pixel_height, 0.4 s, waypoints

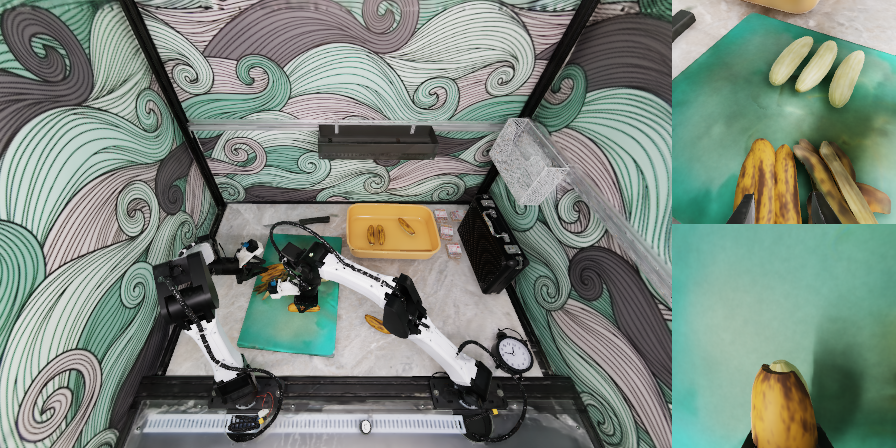R -105 826 364, -26 95 -19, -4 19 98, 25. L -248 810 500, 78 53 33, 40 -1 -92, 30. Camera 892, 0 76 65, 100 0 0

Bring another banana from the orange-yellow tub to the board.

R304313033497497496498 L263266082500500500501
